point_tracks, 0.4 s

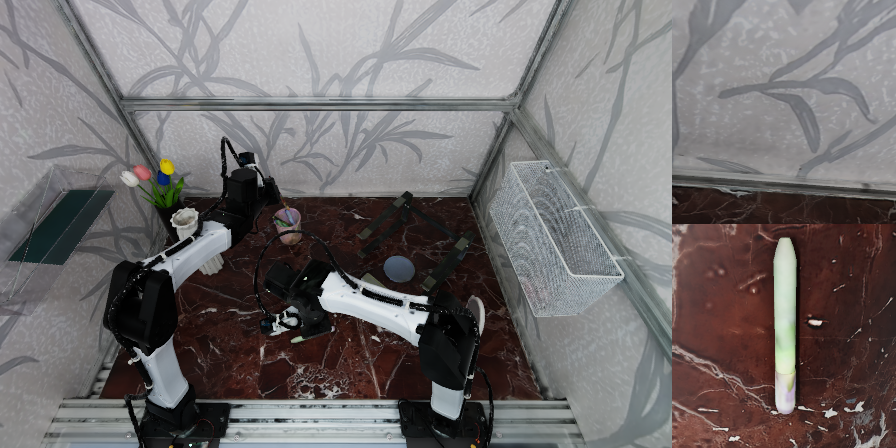R -57 241 774, -5 54 84, -28 -82 50, 43. L -188 -120 907, 18 -51 84, 95 -13 -28, 7. Camera 885, 0 -64 -77
0: (311.7, 307.1, 0.672)
1: (315.8, 335.3, 0.758)
2: (309.5, 310.3, 0.789)
10: (253.9, 201.1, 0.806)
11: (274.6, 181.5, 0.904)
12: (266.3, 183.1, 0.911)

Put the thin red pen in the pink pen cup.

0: (294.0, 312.0, 0.721)
1: (304.5, 341.3, 0.798)
2: (299.2, 317.9, 0.835)
10: (257.3, 207.7, 0.834)
11: (276.0, 187.5, 0.930)
12: (270.0, 188.6, 0.936)
